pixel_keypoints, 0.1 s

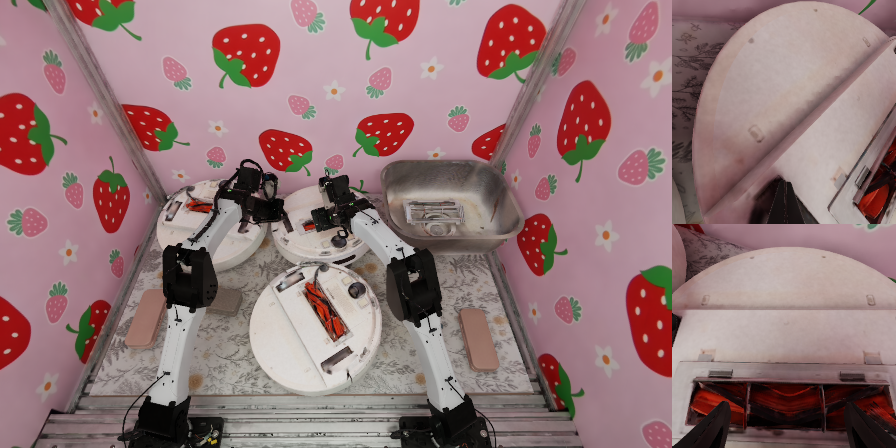R -24 -24 1056, -27 1 96, 92 -29 26, 81. L -168 -28 1089, 51 16 85, 86 -5 -51, 0. Camera 908, 1 -65 -76

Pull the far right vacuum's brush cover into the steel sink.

R502496523476504520508489521 L422479505451491505446491504
